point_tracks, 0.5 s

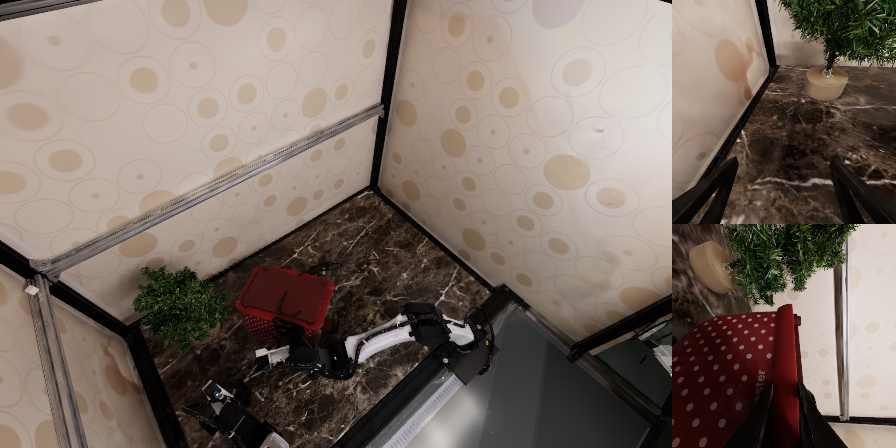R -175 296 940, -69 -49 53, 9 -78 -62, 25. L -346 500 921, -74 -14 65, 60 -56 57, 95. Camera 1133, 1 -61 -80
0: (302.5, 352.8, 0.876)
1: (277.1, 328.4, 0.953)
2: (276.6, 319.6, 0.926)
10: (239.2, 418.8, 0.842)
11: (232.3, 379.8, 0.953)
12: (199.9, 414.3, 0.888)

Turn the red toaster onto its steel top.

0: (303.2, 353.1, 0.908)
1: (281.2, 324.7, 0.982)
2: (280.7, 321.2, 0.969)
10: (239.2, 418.8, 0.842)
11: (232.2, 379.8, 0.953)
12: (199.8, 414.3, 0.888)
